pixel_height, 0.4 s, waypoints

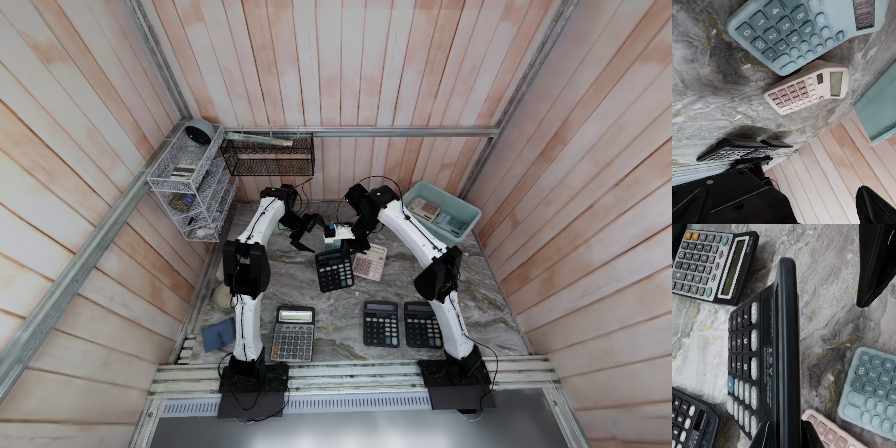R 28 693 444, -48 85 -22, -24 12 96, 15. L -59 724 519, 68 73 -9, 53 -40 75, 86. Camera 893, 0 78 63, 100 0 0

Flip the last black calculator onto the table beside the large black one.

R340282127430520494485 L319239171500501500501
